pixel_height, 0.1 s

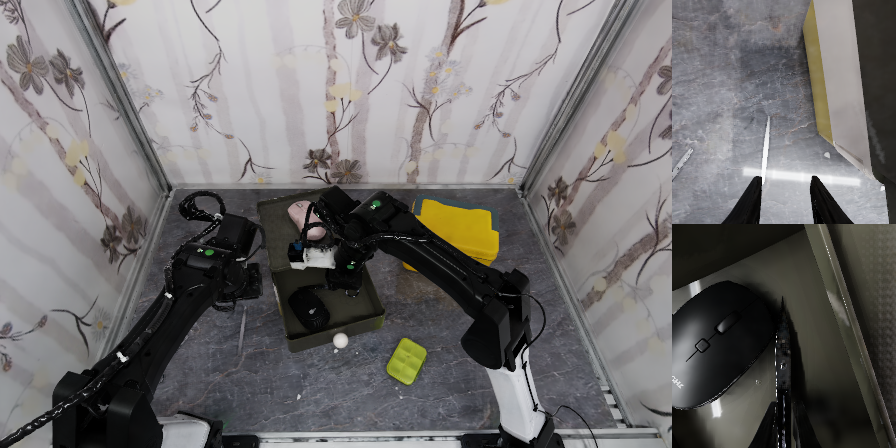R 2 706 411, -31 95 -1, 8 4 100, 11. L -191 726 409, -2 93 36, 99 -3 14, 32. Camera 886, 1 78 63, 100 -1 0

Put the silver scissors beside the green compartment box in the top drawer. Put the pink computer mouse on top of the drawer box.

R334281185505503503489 L242301109506512502499
